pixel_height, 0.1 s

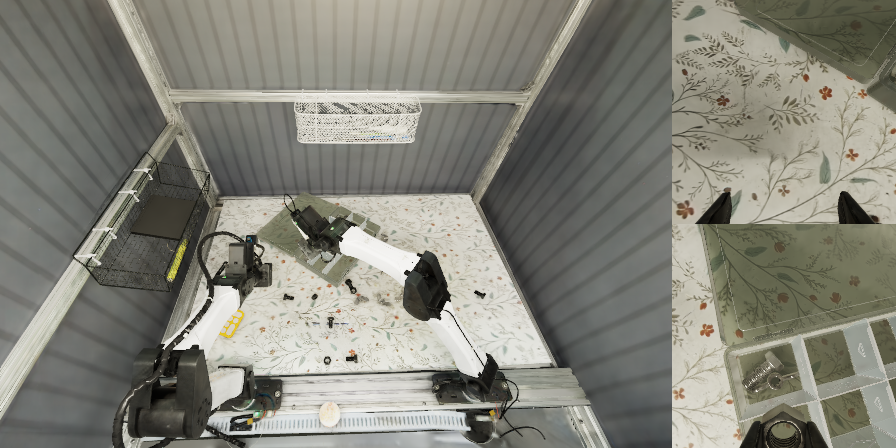R -80 746 528, -29 81 51, 76 -12 64, 22. L -241 766 434, -2 78 62, 100 0 3, 59. Camera 880, 0 77 63, 100 0 0

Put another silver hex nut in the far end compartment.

R309241142504503501478 L259271114500500500501
